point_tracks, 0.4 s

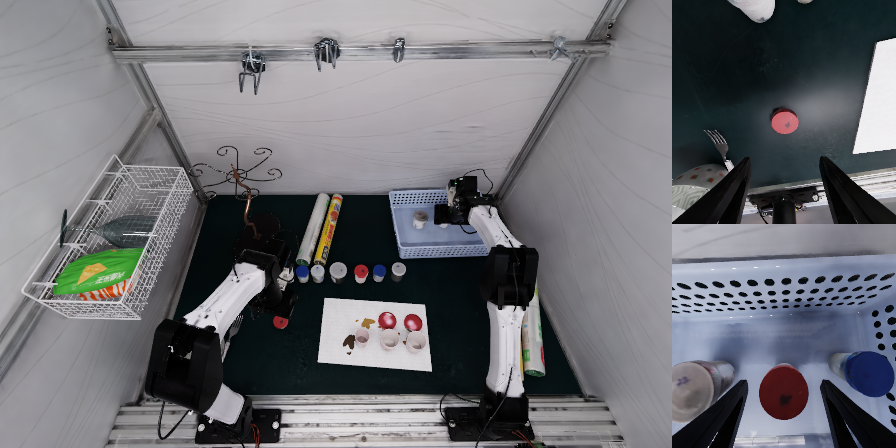R 395 -25 1101, 2 9 100, 100 2 -2, 74. L -165 241 855, 1 63 78, 96 20 -17, 72. Camera 905, -1 -62 -78
0: (459.6, 212.7, 0.981)
1: (433.6, 216.7, 1.102)
2: (460.1, 217.1, 1.100)
10: (268.8, 291.2, 0.762)
11: (292.0, 315.2, 0.847)
12: (261.3, 306.9, 0.863)

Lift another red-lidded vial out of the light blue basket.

0: (459.6, 212.6, 0.982)
1: (433.6, 216.6, 1.102)
2: (459.9, 217.0, 1.101)
10: (268.6, 291.2, 0.761)
11: (291.9, 315.0, 0.847)
12: (261.3, 306.8, 0.863)
